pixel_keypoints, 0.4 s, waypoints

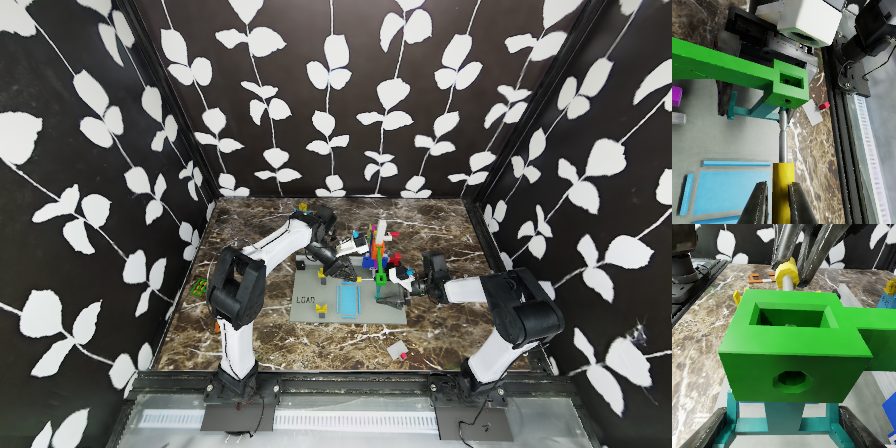R 136 205 853, -97 14 20, 1 -79 61, 67. L 49 155 799, 71 65 26, -1 39 -92, 13. Camera 883, 1 -63 -77

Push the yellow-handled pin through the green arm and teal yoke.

R583591493544607508543586479 L487540499517581507516575492
